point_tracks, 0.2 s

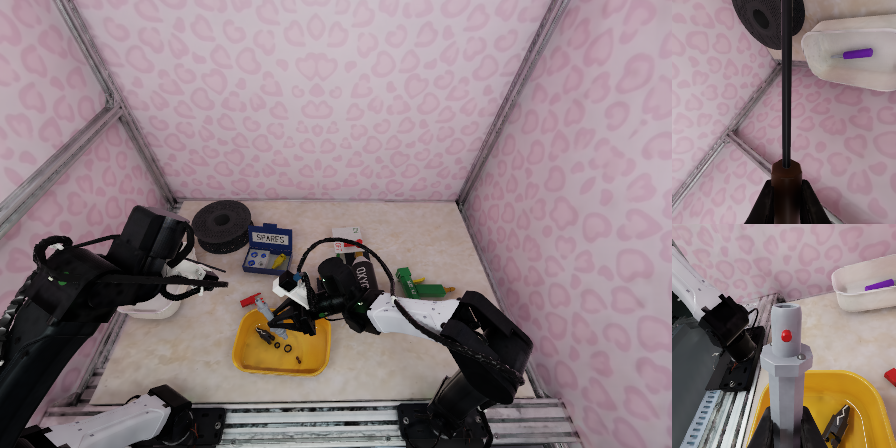R -142 221 673, -95 31 6, -12 -52 85, 17. L -352 51 571, -43 -15 89, -46 89 -7, 18. Camera 828, 3 -66 -75
0: (323.5, 304.4, 0.666)
1: (273.8, 326.4, 0.657)
2: (274.7, 313.7, 0.688)
10: (147.0, 267.6, 0.464)
11: (151.1, 258.7, 0.570)
12: (160.7, 241.6, 0.572)

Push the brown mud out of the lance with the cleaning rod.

0: (323.1, 303.8, 0.662)
1: (273.1, 322.8, 0.660)
2: (273.5, 315.7, 0.676)
10: (143.2, 257.2, 0.522)
11: (155.3, 259.0, 0.632)
12: (155.3, 249.8, 0.633)
